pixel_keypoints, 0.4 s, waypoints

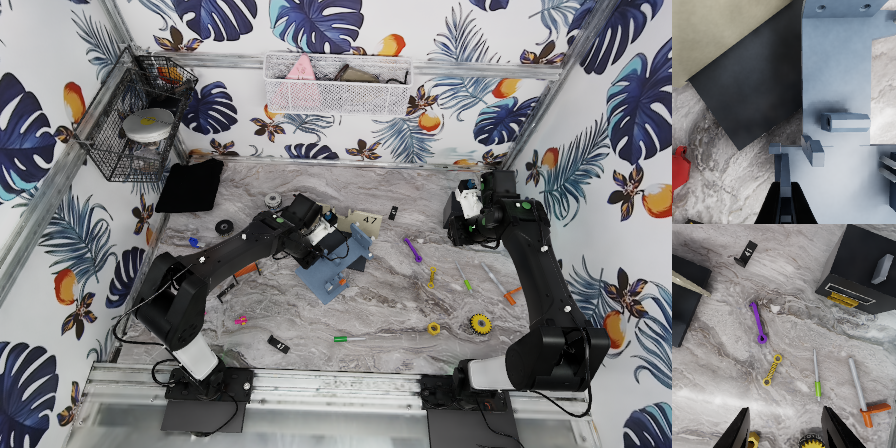R 307 24 860, -9 16 98, 99 -11 10, 49. L -65 79 936, 25 29 92, 67 64 -38, 6. Camera 936, 2 -56 -83

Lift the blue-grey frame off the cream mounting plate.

R648503500609517499638512500 L457528530477556518475548517
